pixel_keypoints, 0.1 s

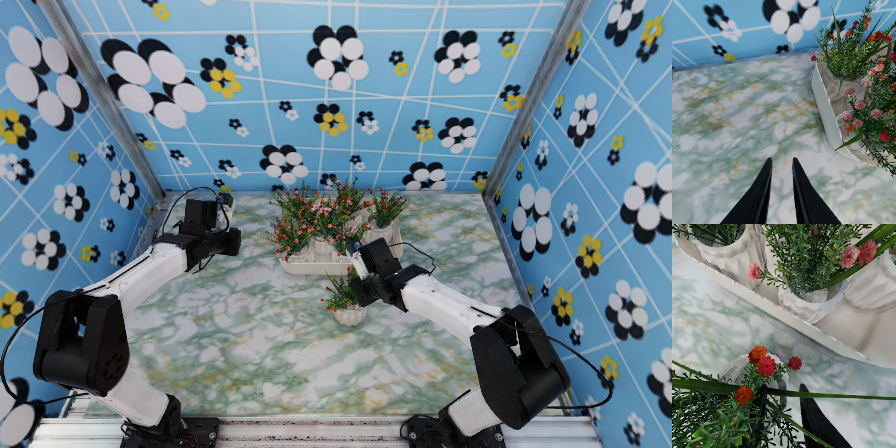R 68 158 884, -26 17 95, 87 -39 31, 33. L -275 36 921, 13 -6 99, 98 14 -12, 23. Camera 882, -1 -64 -77

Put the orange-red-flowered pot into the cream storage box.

R544598516517607512536591515 L376527500406521500389518501
